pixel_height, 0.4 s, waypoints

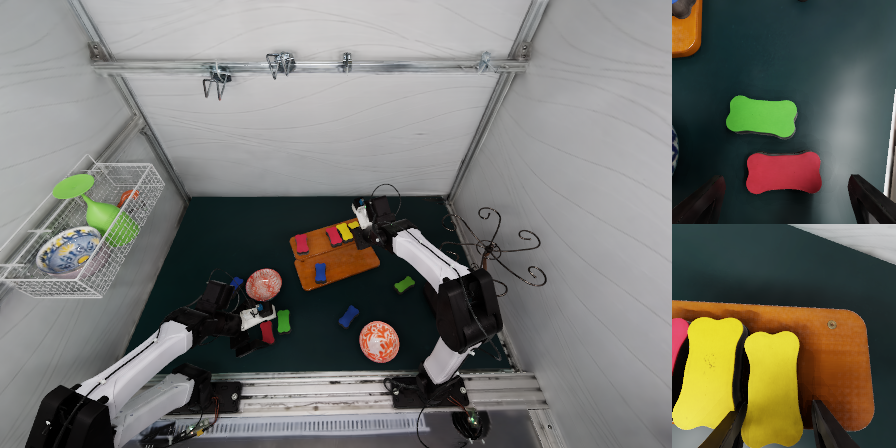R 87 715 557, -26 77 58, 91 0 42, 45. L -211 818 287, 59 79 17, 29 0 -96, 88. Camera 879, 0 76 64, 100 -1 0

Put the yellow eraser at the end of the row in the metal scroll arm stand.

R361235165501501501499 L262328063500499501501
